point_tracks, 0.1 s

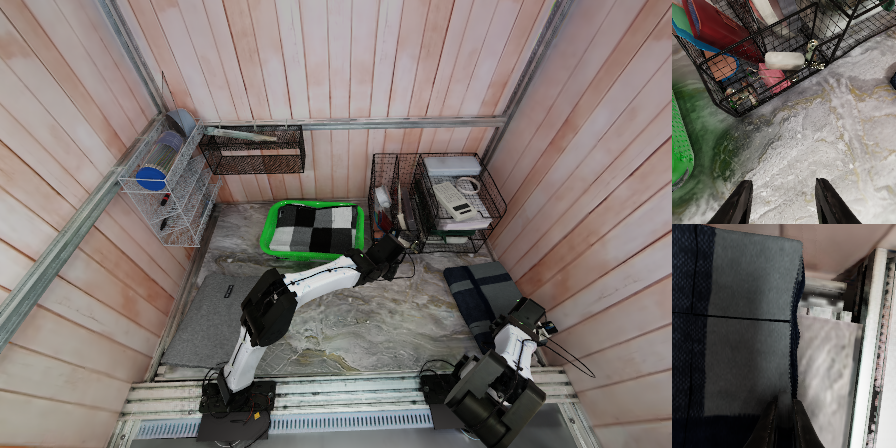R 520 361 812, 49 49 72, 18 75 -64, 9. L 162 122 889, 36 2 93, 85 40 -34, 41. Camera 887, -1 -64 -77
0: (509.6, 337.7, 0.725)
1: (508.2, 340.6, 0.821)
2: (513.9, 350.6, 0.802)
10: (377.7, 266.0, 0.778)
11: (394.6, 265.8, 0.879)
12: (377.4, 257.4, 0.900)

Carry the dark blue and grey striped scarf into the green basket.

0: (511.6, 334.0, 0.702)
1: (509.5, 338.1, 0.797)
2: (514.0, 345.1, 0.785)
10: (378.7, 265.9, 0.777)
11: (395.5, 265.7, 0.878)
12: (378.0, 257.3, 0.900)
